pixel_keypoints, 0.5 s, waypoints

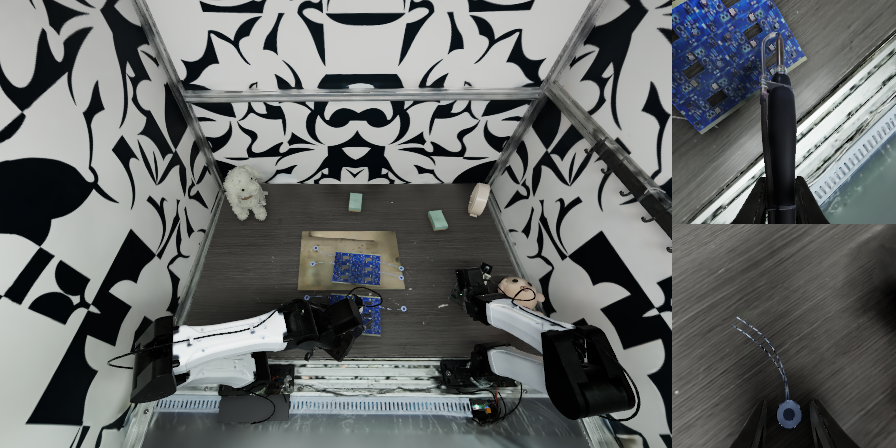R 428 233 931, 32 11 94, 83 45 -34, 32. L 19 313 747, 36 49 79, 74 36 -56, 17. Camera 900, 0 -60 -80

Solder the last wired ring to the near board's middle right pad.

R634615500624601498635612503 L489665500510680507504673494
